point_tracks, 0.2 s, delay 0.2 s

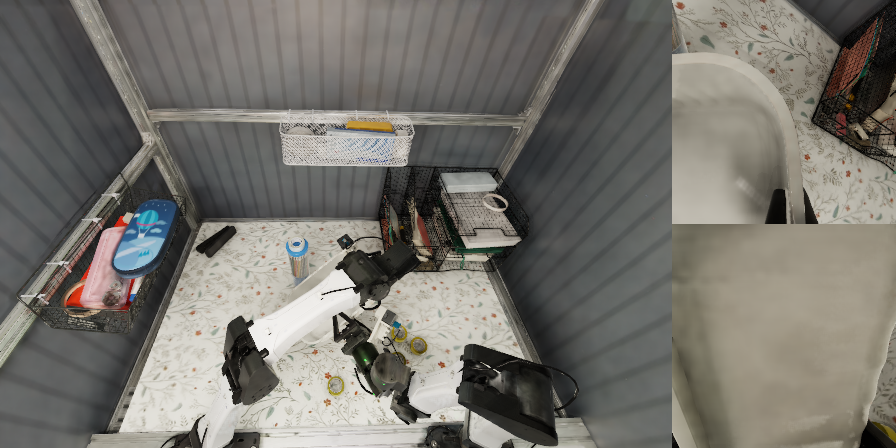R 19 240 723, -48 -66 58, 38 44 81, 82. L 80 127 743, 0 2 100, 82 -57 1, 4. Camera 871, 2 -67 -74
0: (368.7, 360.1, 0.654)
1: (335.8, 313.0, 0.682)
2: (349.9, 319.6, 0.765)
10: (372.0, 279.6, 0.623)
11: (369.8, 269.0, 0.744)
12: (362.5, 274.1, 0.743)

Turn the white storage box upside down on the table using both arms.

0: (368.7, 359.1, 0.657)
1: (335.3, 313.3, 0.687)
2: (349.0, 319.3, 0.765)
10: (371.9, 279.7, 0.623)
11: (369.2, 269.4, 0.744)
12: (363.1, 273.7, 0.743)
